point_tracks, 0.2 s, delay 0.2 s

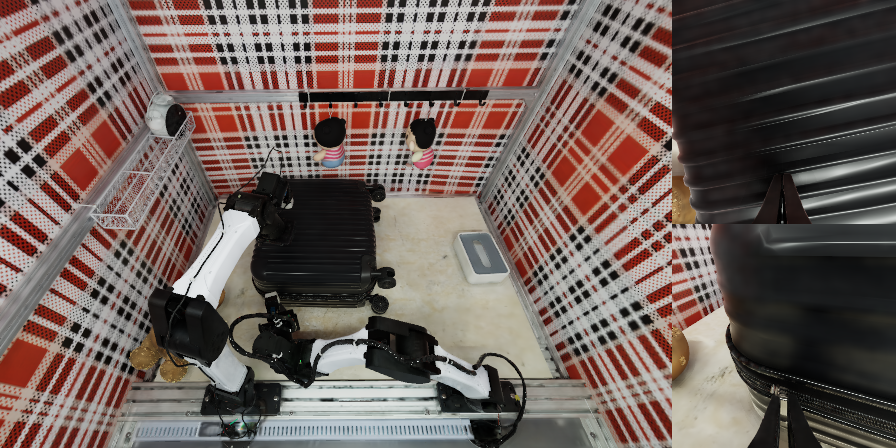R -173 225 821, -28 -62 74, 96 -23 17, 8. L -151 38 808, 8 30 95, 97 19 -14, 0. Camera 878, -1 -64 -77
0: (281.8, 340.0, 0.733)
1: (271.3, 303.2, 0.819)
2: (280.8, 300.6, 0.824)
10: (270.1, 224.8, 0.694)
11: (286.1, 238.2, 0.807)
12: (279.5, 236.8, 0.810)

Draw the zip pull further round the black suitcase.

0: (281.8, 340.0, 0.733)
1: (272.6, 302.9, 0.819)
2: (279.5, 301.0, 0.823)
10: (263.8, 227.8, 0.670)
11: (283.6, 233.5, 0.786)
12: (276.8, 232.1, 0.789)
